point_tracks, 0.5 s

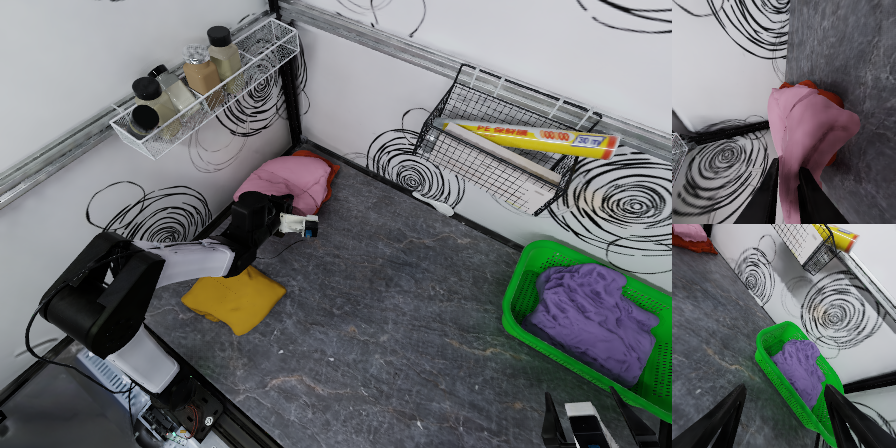R 379 272 480, 16 -66 74, 79 -36 -49, 82. L -121 -60 804, 36 -51 78, -15 79 59, 21. Camera 766, 0 -53 -85
0: (622.3, 502.3, 0.392)
1: (544.7, 402.5, 0.505)
2: (623.1, 397.0, 0.455)
10: (264.1, 224.9, 0.710)
11: (288.5, 207.4, 0.816)
12: (289.6, 194.3, 0.792)

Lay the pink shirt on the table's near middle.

0: (622.5, 502.3, 0.392)
1: (544.6, 402.5, 0.505)
2: (623.5, 397.0, 0.455)
10: (262.7, 225.7, 0.704)
11: (287.8, 204.7, 0.804)
12: (288.3, 198.2, 0.792)
